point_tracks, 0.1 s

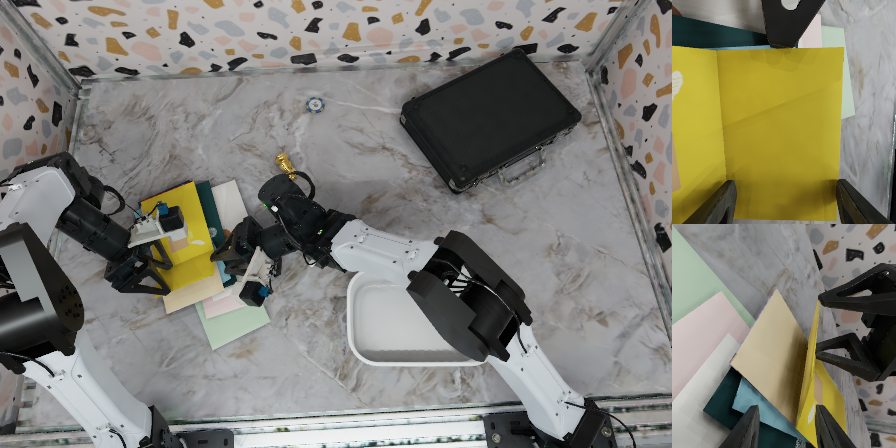R -197 68 814, -88 36 31, -47 -61 -63, 35. L -298 90 803, 57 59 58, 23 56 -80, 62. Camera 828, 0 -38 -93
0: (281.4, 238.5, 0.777)
1: (233.5, 271.1, 0.832)
2: (213.8, 253.5, 0.797)
10: (104.9, 236.4, 0.733)
11: (162.7, 291.8, 0.770)
12: (165.7, 261.2, 0.835)

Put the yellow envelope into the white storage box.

0: (283.8, 238.4, 0.767)
1: (235.2, 272.6, 0.820)
2: (215.1, 255.0, 0.785)
10: (113.0, 239.6, 0.754)
11: (165.9, 295.1, 0.793)
12: (168.3, 265.9, 0.856)
